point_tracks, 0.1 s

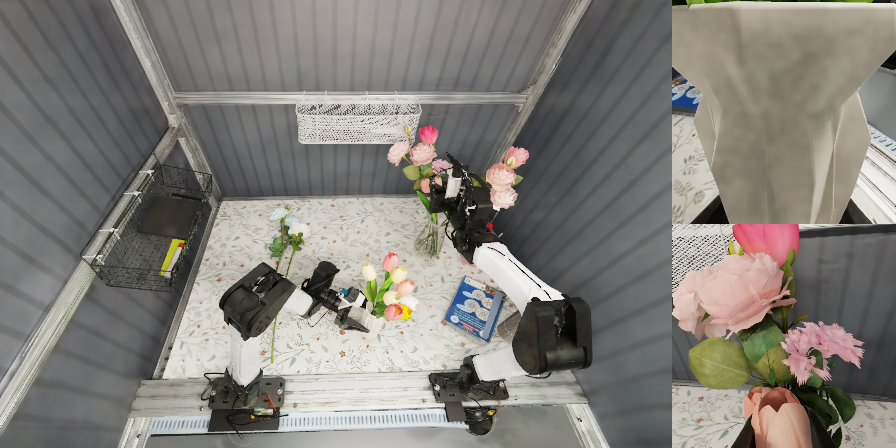R 305 -118 826, -16 -70 70, 99 -8 14, 28. L 97 279 802, 90 41 -18, -43 70 -57, 61. Camera 891, 0 -63 -78
0: (455.4, 211.1, 0.742)
1: (429.6, 185.3, 0.823)
2: (444.4, 184.3, 0.829)
10: (332.4, 300.3, 0.823)
11: (363.8, 331.9, 0.779)
12: (373.8, 307.1, 0.825)

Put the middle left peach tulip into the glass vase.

0: (456.3, 213.2, 0.739)
1: (434.8, 186.1, 0.820)
2: (441.1, 185.7, 0.823)
10: (332.4, 300.3, 0.823)
11: (364.9, 329.1, 0.784)
12: (372.9, 309.4, 0.820)
